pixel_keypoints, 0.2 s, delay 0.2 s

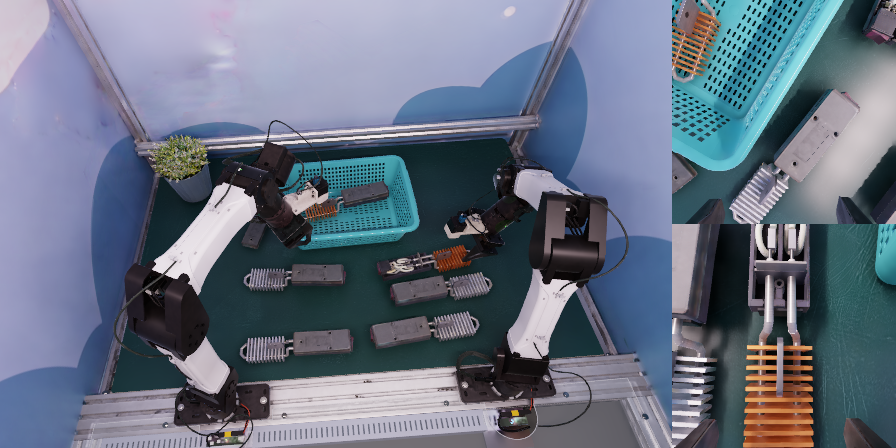R 314 54 1007, -51 58 64, -25 -81 54, 74. L -86 15 893, 30 36 88, 60 65 -47, 66. Camera 936, -3 -57 -82

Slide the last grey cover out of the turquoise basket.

R660492504634560503617510508 L421464529456514530429481526
